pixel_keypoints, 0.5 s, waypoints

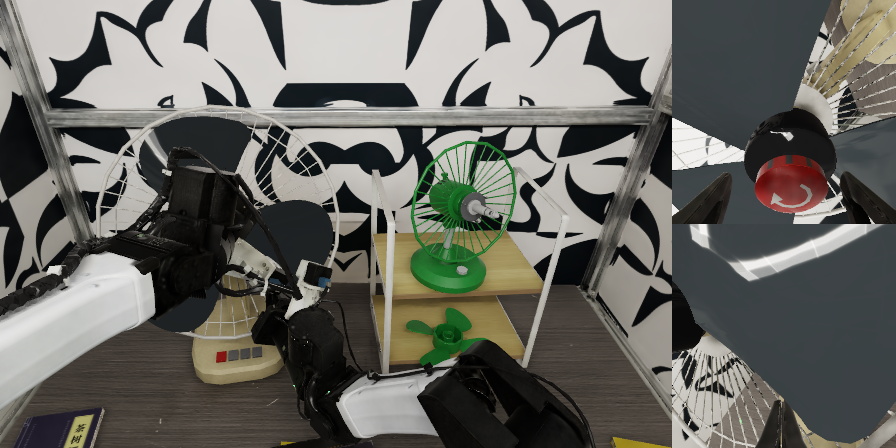R -106 118 741, -41 -52 75, 77 24 59, 0. L -176 11 664, -15 -15 98, -57 82 4, 83. Camera 671, 0 -85 -52

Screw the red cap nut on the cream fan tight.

R462681500433603500443606500 L374537500364555499403473502
